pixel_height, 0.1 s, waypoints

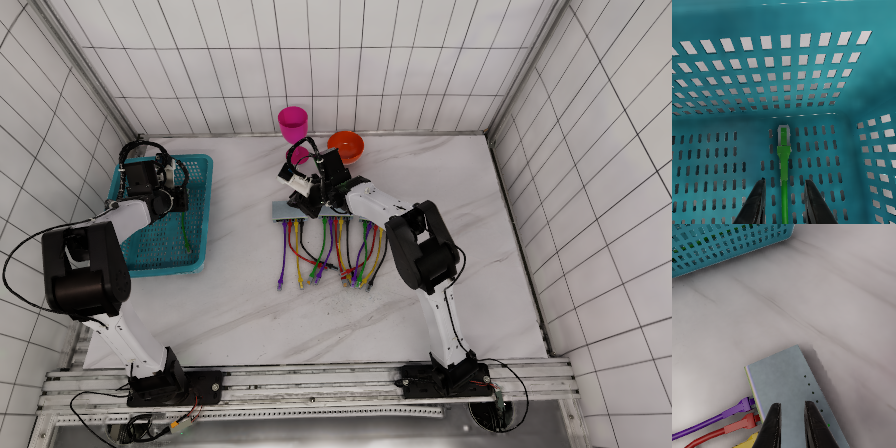R -106 840 532, -73 64 23, 32 2 95, 15. L -423 855 555, -3 76 65, 100 1 3, 23. Camera 915, 1 88 48, 100 -1 0

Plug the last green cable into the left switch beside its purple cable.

R293201075501499499501 L182197036500500499501
